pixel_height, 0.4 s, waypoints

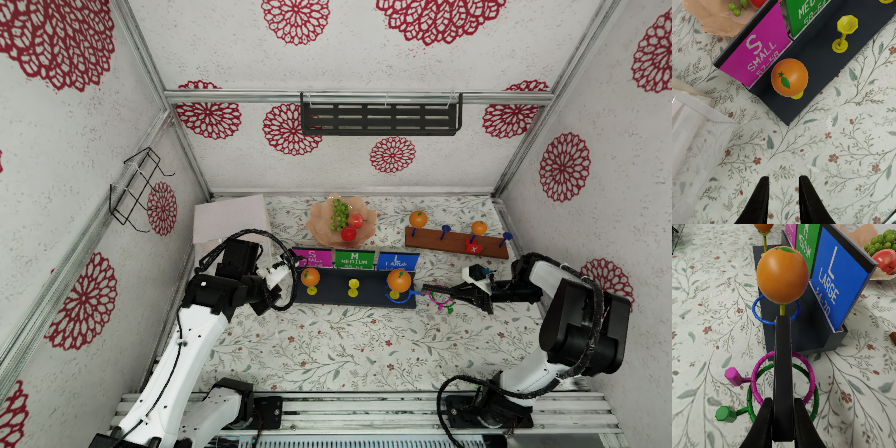R 338 786 390, -84 50 21, 24 -1 97, 14. L -150 687 354, 27 84 47, 65 20 -74, 21. Camera 894, 0 78 63, 100 0 0

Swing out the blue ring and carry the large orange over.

R458295100500498493486 L274288207500500500501
